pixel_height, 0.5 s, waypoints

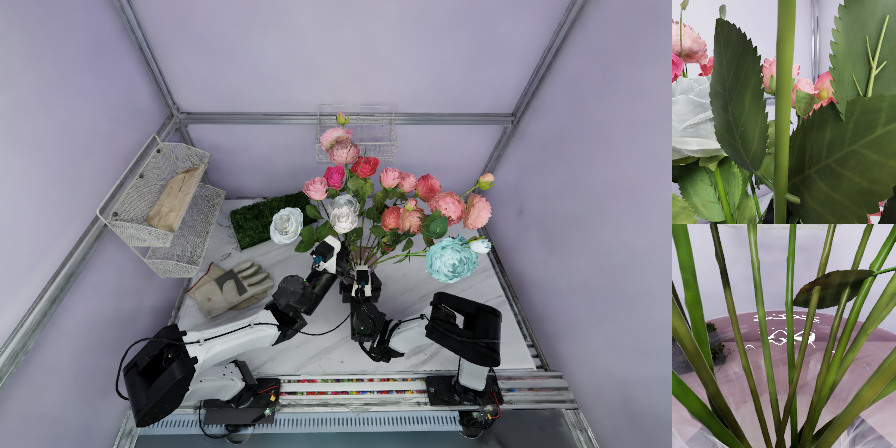R 74 726 411, 0 0 100, 100 -1 0, 68. L 39 540 389, 59 -30 74, 79 4 -61, 2. Camera 888, 0 78 63, 100 -1 0

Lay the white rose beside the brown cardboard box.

R359271157499502498459 L349242349501501499498
